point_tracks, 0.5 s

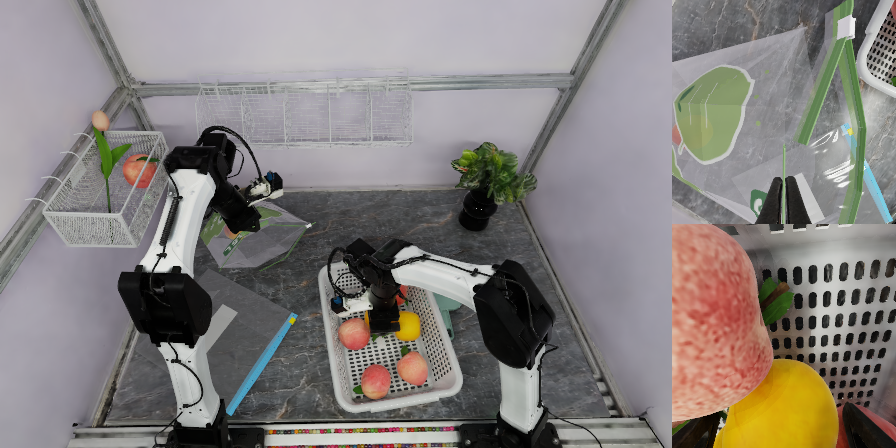R 105 225 883, 1 64 76, -8 -76 64, 88. L -189 6 827, 28 46 84, 56 64 -53, 1. Camera 875, -1 -64 -77
0: (383.3, 291.2, 0.791)
1: (382.5, 337.0, 0.848)
2: (375.7, 296.1, 0.917)
10: (225.7, 199.6, 0.726)
11: (255.9, 229.5, 0.821)
12: (251.8, 223.6, 0.832)

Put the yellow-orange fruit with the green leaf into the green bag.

0: (383.6, 290.7, 0.788)
1: (381.3, 328.0, 0.859)
2: (377.2, 303.4, 0.901)
10: (225.8, 199.5, 0.726)
11: (255.7, 229.3, 0.821)
12: (251.9, 223.7, 0.832)
